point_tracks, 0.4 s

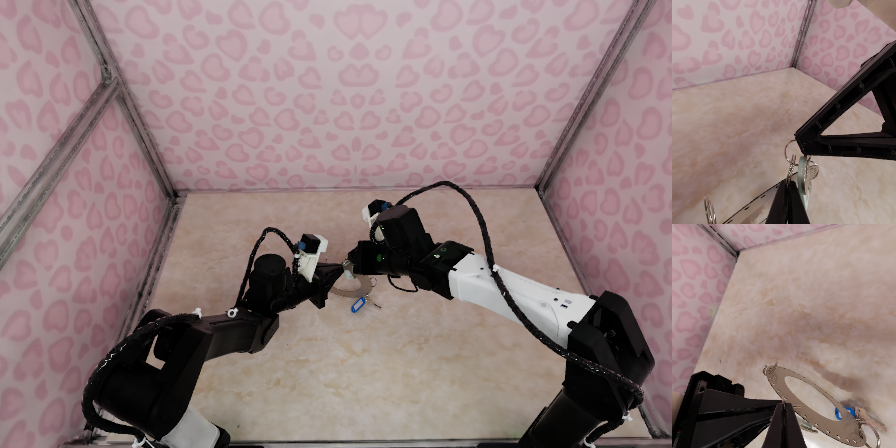R 37 69 831, -59 2 81, 81 8 59, 1. L 7 101 853, 80 -30 52, 60 40 -69, 2. Camera 879, -1 -64 -77
0: (393.1, 259.0, 0.734)
1: (349.3, 256.1, 0.825)
2: (357.1, 256.4, 0.837)
10: (292.3, 291.3, 0.790)
11: (342.3, 272.3, 0.845)
12: (336.1, 267.5, 0.861)

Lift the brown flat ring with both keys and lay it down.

0: (393.3, 259.5, 0.737)
1: (350.0, 257.0, 0.828)
2: (357.3, 257.4, 0.839)
10: (292.3, 291.3, 0.790)
11: (343.8, 273.6, 0.842)
12: (334.6, 266.4, 0.864)
